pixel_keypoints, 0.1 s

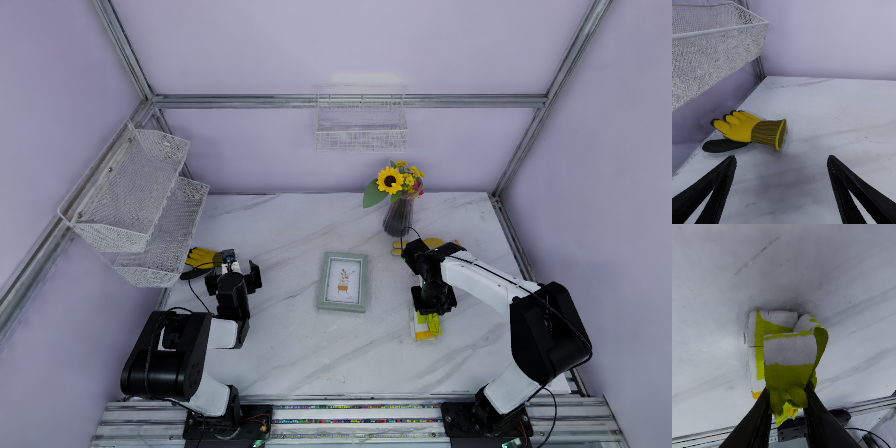R 260 237 870, 17 64 75, 98 -14 -11, 26. L -298 127 923, -32 -50 80, 95 -17 27, 95. Camera 891, 0 -63 -78

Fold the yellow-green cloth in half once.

R601596498591628501606625502 L401608500
